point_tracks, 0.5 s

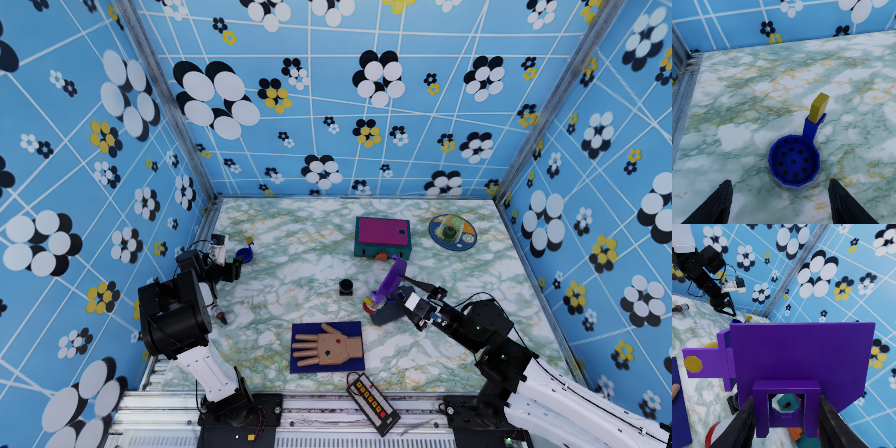R 149 146 689, -76 -49 43, 53 -85 -3, 44. L -339 107 974, 17 -37 91, 98 16 -12, 68. Camera 883, 0 -64 -77
0: (449.3, 320.4, 0.638)
1: (393.5, 299.5, 0.690)
2: (408.3, 276.1, 0.688)
10: (210.8, 276.7, 0.864)
11: (244.0, 259.3, 0.968)
12: (218.5, 254.6, 0.979)

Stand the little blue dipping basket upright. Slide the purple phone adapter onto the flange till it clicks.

0: (449.4, 320.3, 0.639)
1: (394.6, 298.2, 0.692)
2: (407.8, 277.3, 0.690)
10: (232.0, 264.8, 0.790)
11: (267.9, 257.5, 0.893)
12: (246.3, 258.7, 0.915)
